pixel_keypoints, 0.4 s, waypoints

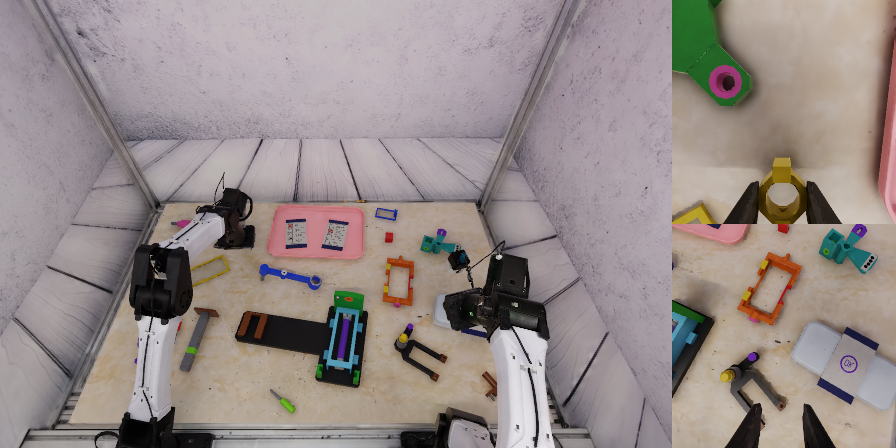R 260 177 774, -14 14 98, 97 -20 16, 26. L -289 63 1097, -2 32 95, 100 -1 2, 30. Camera 892, 0 -66 -75

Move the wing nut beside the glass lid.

R647628500607624499627615501 L373510468389519475382520476
